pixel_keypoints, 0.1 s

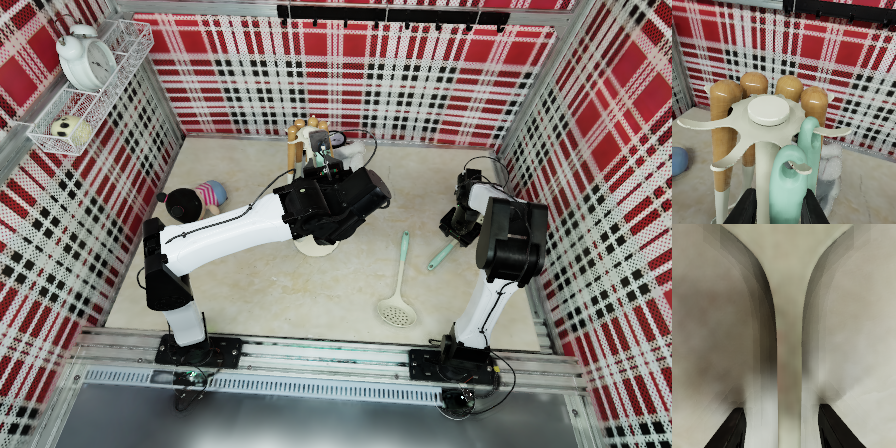R 352 42 1022, 10 48 87, 70 59 -40, 43. L -33 -127 708, -20 -71 68, 98 -21 6, 30. Camera 885, 1 -56 -83

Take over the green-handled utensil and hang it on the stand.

R628492500611513498627530502 L493472516493410514466416506
